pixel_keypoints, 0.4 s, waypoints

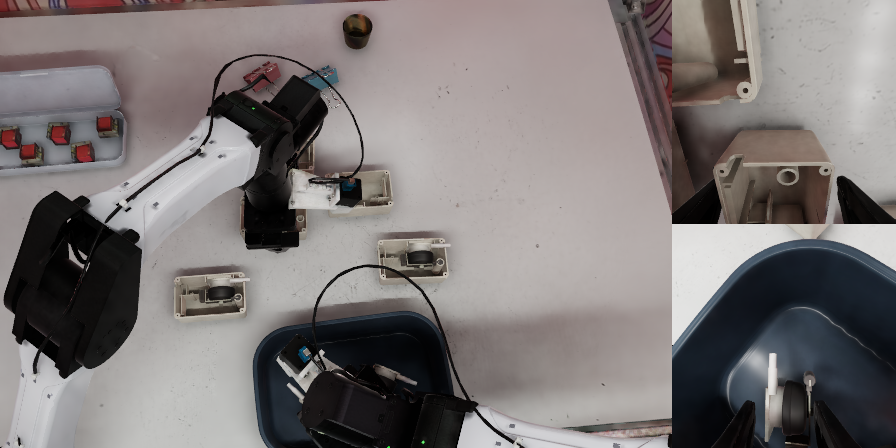R -20 221 816, -48 7 87, 64 -65 41, 41. L -78 -7 913, 6 39 92, 3 92 -39, 77. Camera 878, 2 -38 -93

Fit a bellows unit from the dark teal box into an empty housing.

R536795501469798501503738502 L429432495444541495444440496
